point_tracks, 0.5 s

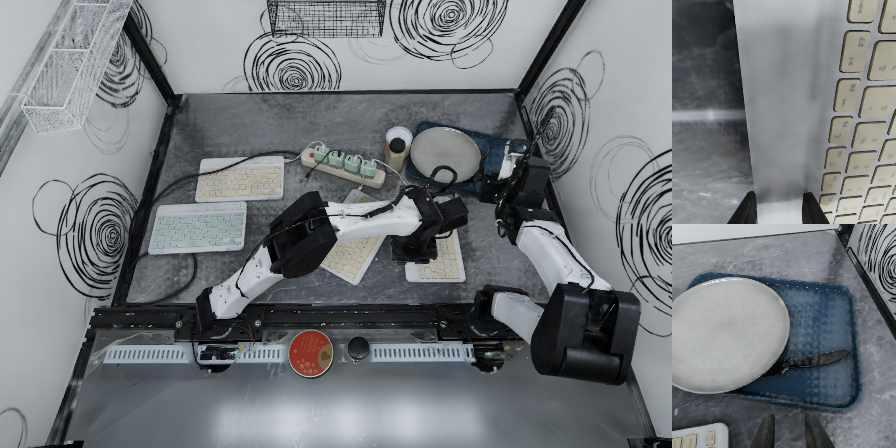R 388 -111 863, 14 -46 88, 99 15 -8, 21. L 184 90 883, 9 48 87, 100 -4 -8, 26. Camera 854, -1 -45 -89
0: (510.0, 197.7, 0.757)
1: (486.9, 177.2, 0.864)
2: (504.1, 179.5, 0.861)
10: (415.1, 238.8, 0.778)
11: (419.4, 259.8, 0.881)
12: (400.5, 260.4, 0.885)

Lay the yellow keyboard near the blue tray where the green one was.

0: (510.0, 197.6, 0.757)
1: (487.0, 177.0, 0.864)
2: (504.1, 179.3, 0.861)
10: (419.1, 232.7, 0.745)
11: (421.6, 254.3, 0.849)
12: (407.1, 254.9, 0.852)
